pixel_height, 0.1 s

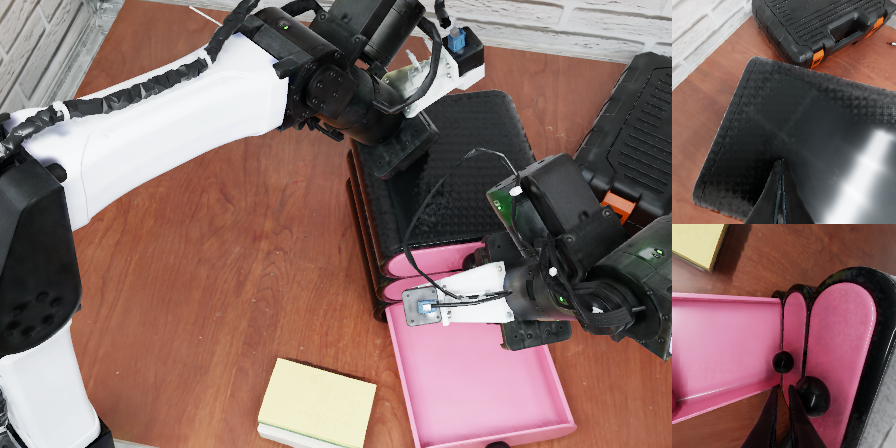R 158 618 314, -22 88 41, -17 -45 87, 8. L 94 566 459, 56 79 27, 44 0 -90, 0. Camera 766, 1 84 54, 100 -1 0

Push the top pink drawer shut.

R487297163501501503498 L415153189497500504500
